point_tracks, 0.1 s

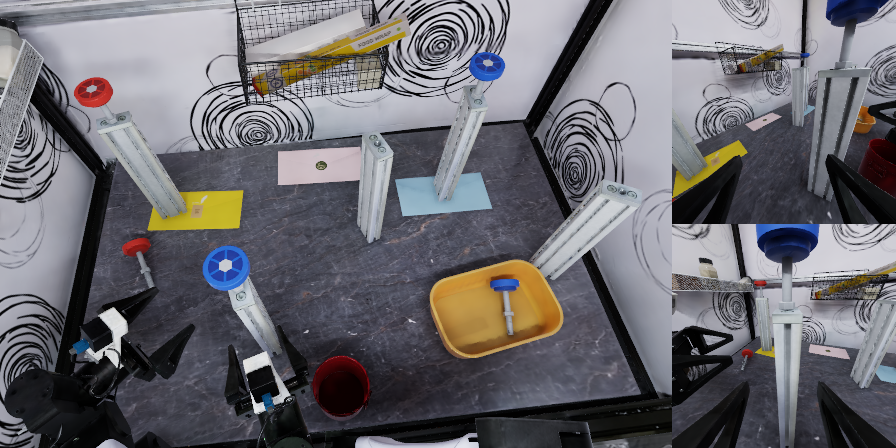R -118 178 617, -39 -81 44, 92 -34 20, 69. L -263 139 653, 66 -66 36, 75 59 -30, 89. Camera 865, -1 -50 -87
0: (283.9, 426.7, 0.564)
1: (227.2, 356.2, 0.608)
2: (285.0, 332.4, 0.626)
10: (103.0, 373.1, 0.611)
11: (191.0, 335.9, 0.637)
12: (147.1, 290.7, 0.669)

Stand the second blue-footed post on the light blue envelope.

0: (285.5, 427.6, 0.572)
1: (230.8, 357.3, 0.618)
2: (287.4, 334.4, 0.634)
10: (102.5, 373.9, 0.613)
11: (190.1, 337.3, 0.637)
12: (147.2, 292.0, 0.673)
